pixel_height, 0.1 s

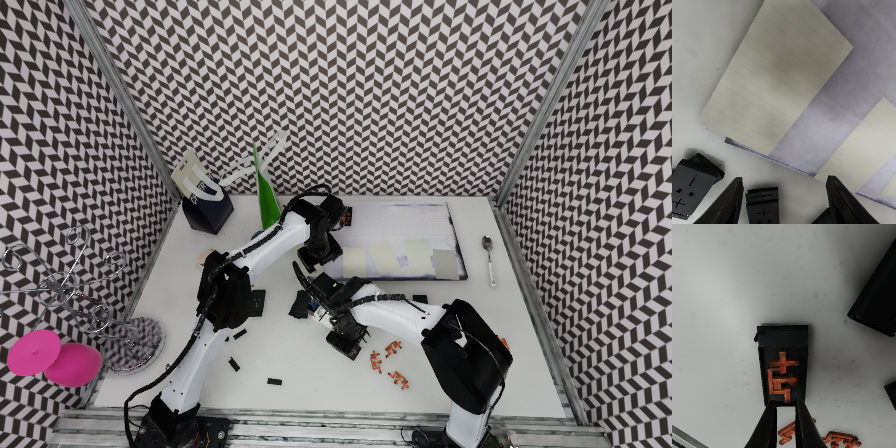R 16 838 312, -1 100 2, 56 -1 83, 10. L -51 815 529, 8 99 12, 84 -13 53, 61. Camera 881, -1 77 64, 100 2 0

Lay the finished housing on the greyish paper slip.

R348343041497500498540 L323264066500500500499
